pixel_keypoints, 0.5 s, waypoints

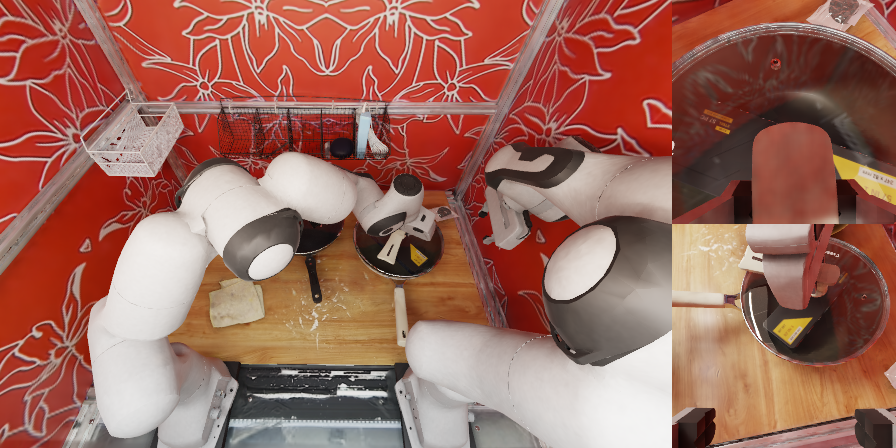R 407 6 759, -28 56 78, 19 -77 61, 78. L 213 18 921, 15 40 90, 87 38 -31, 40. Camera 876, 0 -62 -78

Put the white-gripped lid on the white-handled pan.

R683462499651525499646483499 L566488504566512511561509497
